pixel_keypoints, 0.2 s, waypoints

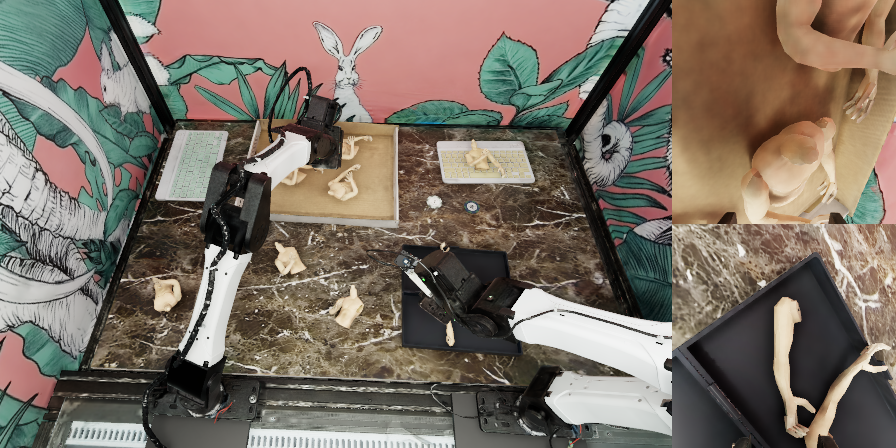R 203 120 817, -5 -8 100, 60 -80 -4, 29. L 1 -192 1037, 29 -10 95, 7 -99 -12, 42. Camera 831, -1 -54 -84

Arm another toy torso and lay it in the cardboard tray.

R619611500592600500605575500 L484374477501357476499399481
